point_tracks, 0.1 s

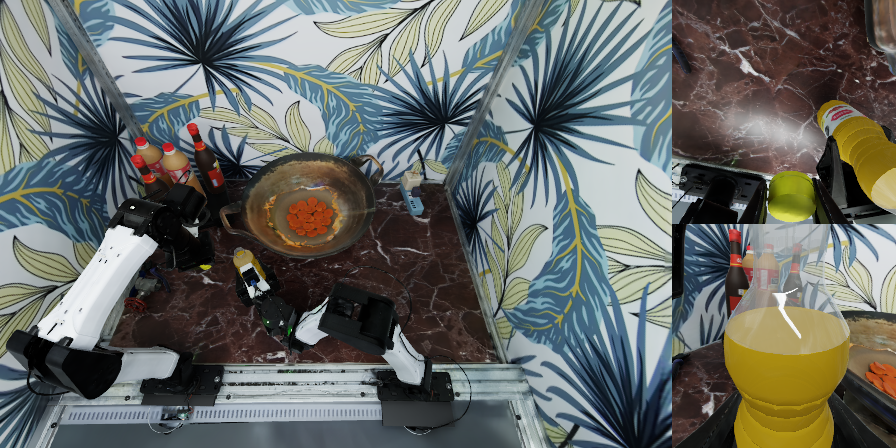R -238 121 818, -52 -73 44, 85 -45 26, 58. L -326 96 740, 2 45 89, 94 -31 13, 30. Camera 902, 4 -59 -81
0: (267.4, 305.2, 0.765)
1: (235.7, 275.0, 0.808)
2: (262.2, 261.1, 0.828)
10: (181.4, 243.6, 0.633)
11: (215.0, 259.4, 0.744)
12: (194.7, 266.0, 0.737)

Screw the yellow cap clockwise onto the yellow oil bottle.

0: (269.4, 309.9, 0.795)
1: (246.1, 276.3, 0.843)
2: (258.3, 270.0, 0.851)
10: (196.0, 239.2, 0.639)
11: (220.5, 258.2, 0.746)
12: (212.5, 260.9, 0.743)
